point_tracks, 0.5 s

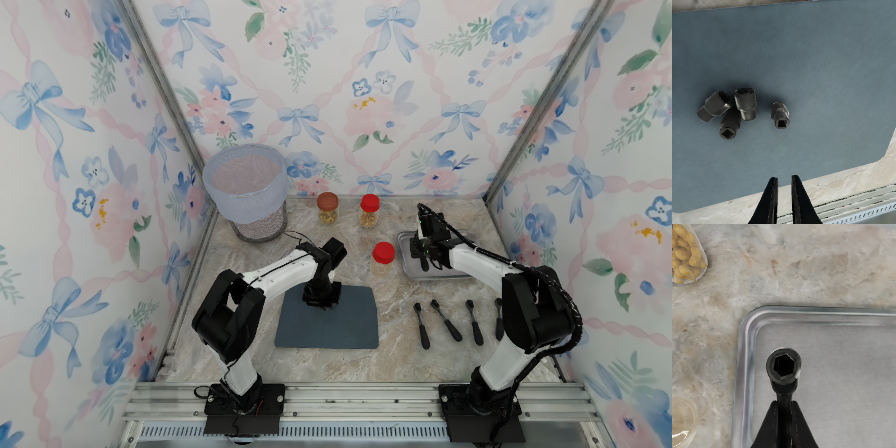R 284 71 973, 2 1 100, 100 -8 -2, 10. L -26 247 863, 15 70 70, 97 1 -22, 10. Camera 901, 1 -63 -78
0: (431.1, 247.7, 0.853)
1: (415.7, 245.3, 0.973)
2: (424.7, 244.6, 0.973)
10: (319.7, 284.3, 0.779)
11: (332.2, 306.8, 0.859)
12: (322.6, 306.1, 0.866)

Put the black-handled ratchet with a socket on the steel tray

0: (426.7, 244.8, 0.920)
1: (412.4, 245.7, 1.039)
2: (417.9, 245.4, 1.040)
10: (320.3, 288.1, 0.785)
11: (326.3, 305.5, 0.880)
12: (317.0, 304.3, 0.882)
